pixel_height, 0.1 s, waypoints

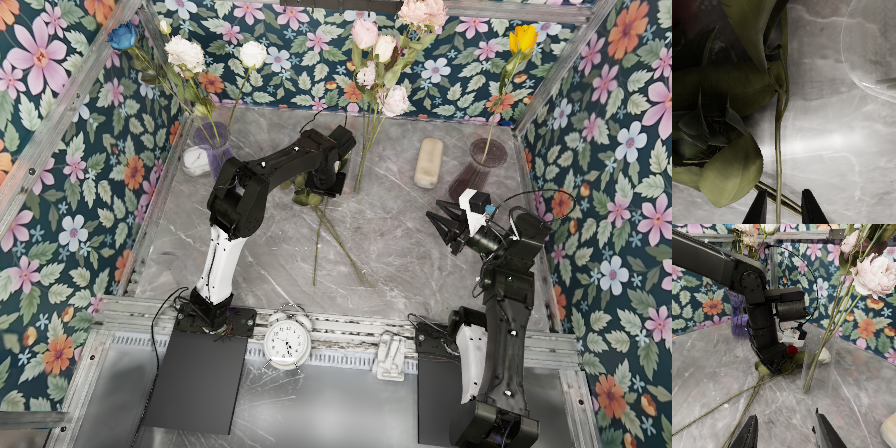R 226 668 383, -73 11 67, 68 0 73, 34. L -14 883 560, 6 99 10, 97 -3 -24, 22. Camera 946, 1 89 46, 100 -1 0

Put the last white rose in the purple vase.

R437211278500500499499 L325199060493499506499
